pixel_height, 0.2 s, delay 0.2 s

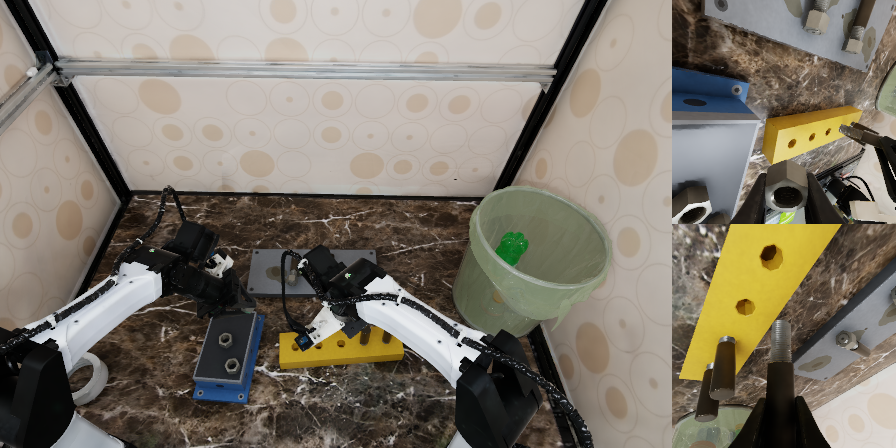R 46 745 390, 8 93 36, -62 -24 75, 21. L -172 747 403, 59 80 10, 77 -59 23, 26. Camera 881, 2 76 65, 100 -3 0

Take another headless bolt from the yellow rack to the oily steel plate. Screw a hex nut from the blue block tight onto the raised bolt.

R341298161503495540494 L253294169504486466494
